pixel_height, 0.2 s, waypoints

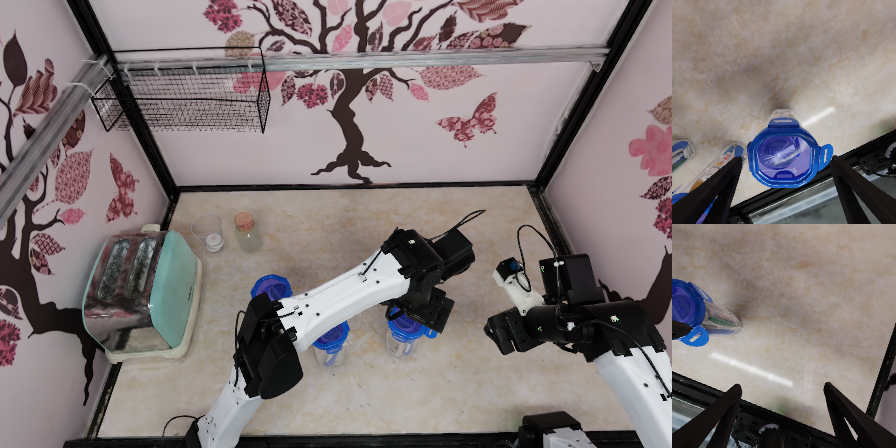R 310 692 324, -17 88 43, 93 0 37, 84. L 135 712 363, 11 98 18, 87 -1 -50, 91. Camera 882, -2 77 64, 100 2 0

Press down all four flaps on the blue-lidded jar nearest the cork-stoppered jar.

R506321188503497501499 L412308173502499500501
